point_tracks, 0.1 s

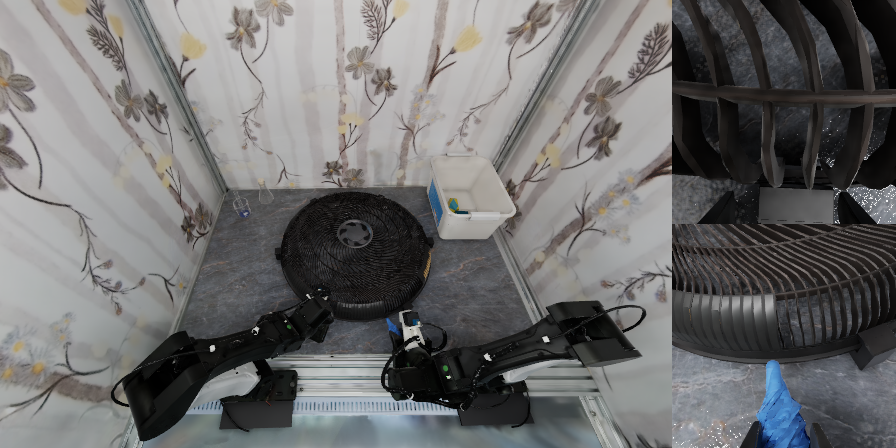R 171 308 767, -27 -24 93, 96 -12 25, 27. L -60 297 853, 21 15 97, 91 33 -25, 60. Camera 870, -2 -62 -78
0: (421.1, 364.8, 0.656)
1: (389.4, 335.9, 0.762)
2: (404.5, 332.2, 0.773)
10: (304.4, 327.5, 0.737)
11: (328.3, 324.5, 0.843)
12: (305.4, 314.0, 0.863)

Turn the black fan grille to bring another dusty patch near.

0: (421.0, 364.8, 0.656)
1: (393.7, 334.8, 0.765)
2: (400.1, 333.2, 0.770)
10: (306.3, 324.9, 0.737)
11: (324.7, 318.3, 0.848)
12: (314.1, 313.5, 0.857)
